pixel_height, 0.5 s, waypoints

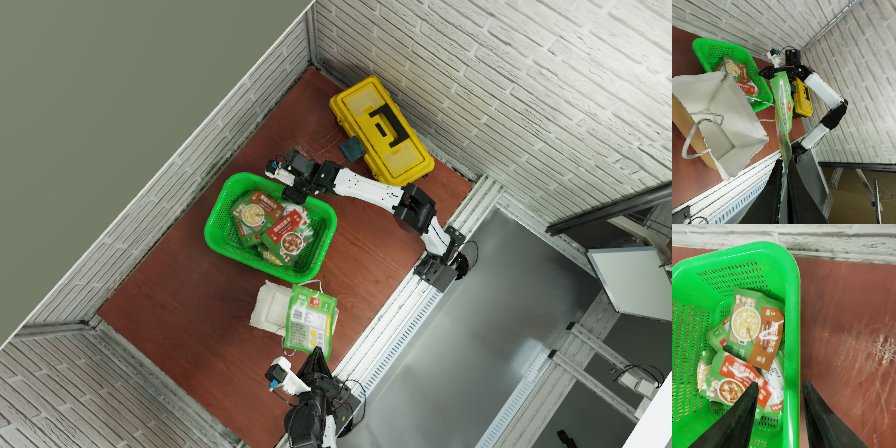R -148 1317 338, -56 83 0, 34 23 91, 43. L -43 1025 -113, 6 46 89, 65 -69 32, 4. Camera 1443, 0 98 17, 100 0 0

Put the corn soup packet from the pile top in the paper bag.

R286185125506505500501 L317353419500500500496
